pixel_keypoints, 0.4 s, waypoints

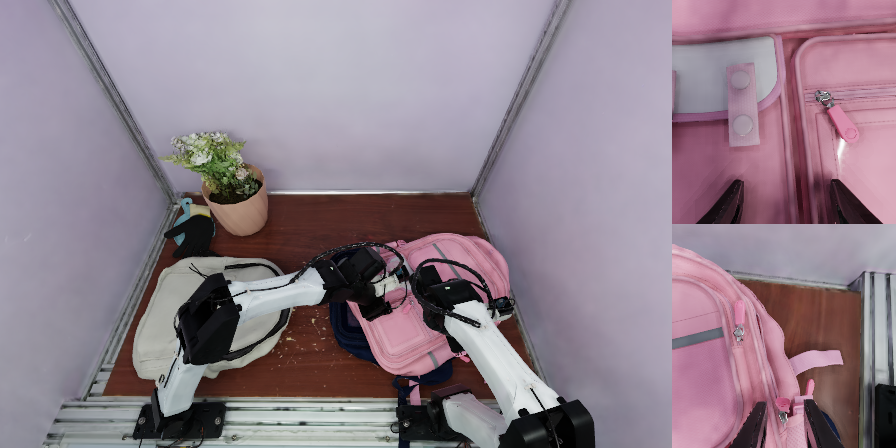R 315 248 740, 65 38 65, 16 77 -61, 23. L 126 201 838, 60 37 71, 28 74 -61, 56. Camera 876, -1 -64 -77

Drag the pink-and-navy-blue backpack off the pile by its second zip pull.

R623641503626647520636676514 L520607518547646514536604520
